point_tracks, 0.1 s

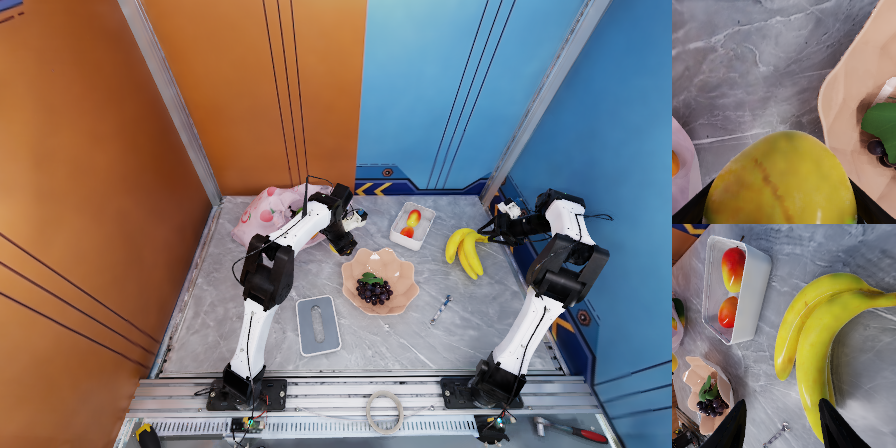R 497 36 933, -54 25 80, 79 47 39, 53. L 17 67 948, 21 49 85, 57 64 -51, 82. Camera 876, 0 -65 -76
0: (526.6, 226.1, 0.837)
1: (480.5, 229.9, 0.919)
2: (493.6, 240.1, 0.947)
10: (333.5, 226.8, 0.846)
11: (350.3, 254.8, 0.922)
12: (332.5, 234.0, 0.974)

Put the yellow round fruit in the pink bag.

0: (526.6, 226.1, 0.837)
1: (480.4, 229.8, 0.919)
2: (493.7, 240.2, 0.947)
10: (320.5, 218.9, 0.836)
11: (337.9, 244.8, 0.921)
12: (319.2, 226.3, 0.962)
